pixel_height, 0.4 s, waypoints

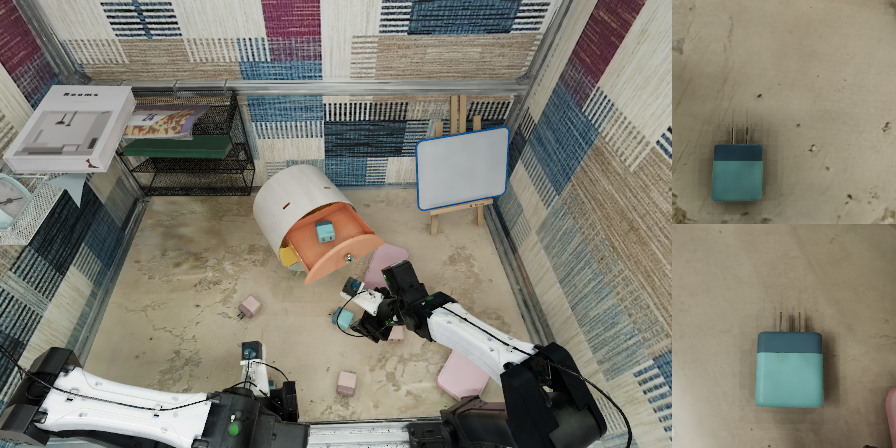R 61 810 369, -57 77 27, 44 1 90, 64. L -130 747 188, 5 79 61, 99 -11 7, 80. Camera 889, 0 78 63, 100 0 0

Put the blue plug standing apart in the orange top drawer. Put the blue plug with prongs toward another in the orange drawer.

L261405079504499514501
